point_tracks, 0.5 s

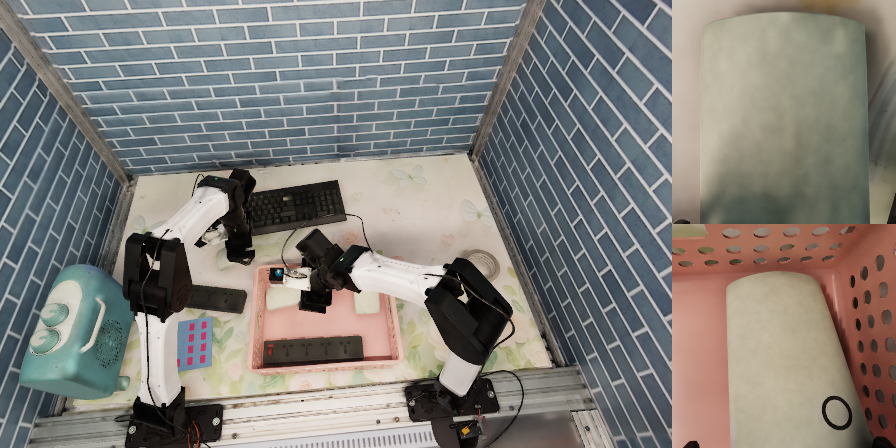R -79 164 900, -48 38 79, 3 -90 44, 77. L -246 64 994, 1 57 82, -19 -81 56, 88. Camera 904, -1 -57 -82
0: (326.4, 278.0, 0.805)
1: (302.7, 310.5, 0.878)
2: (305.3, 271.9, 0.921)
10: (234.8, 222.4, 0.895)
11: (244.5, 231.4, 1.024)
12: (246.5, 264.9, 0.963)

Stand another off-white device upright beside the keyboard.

0: (318.9, 280.1, 0.826)
1: (296.2, 311.1, 0.901)
2: (299.2, 272.8, 0.943)
10: (229.8, 210.7, 0.853)
11: (240.5, 221.7, 0.982)
12: (242.3, 256.2, 0.921)
